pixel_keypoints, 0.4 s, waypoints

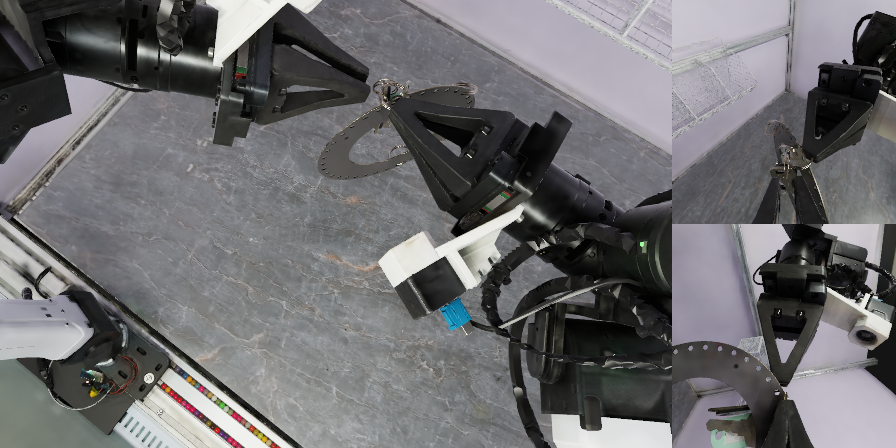R 52 -75 353, -82 -57 5, 17 -32 -93, 2. L 8 -102 357, 95 11 28, -2 95 -31, 9. Camera 769, 0 -27 -96

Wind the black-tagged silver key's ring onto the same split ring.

R715486500569351494577332506 L353246521523319522523275519
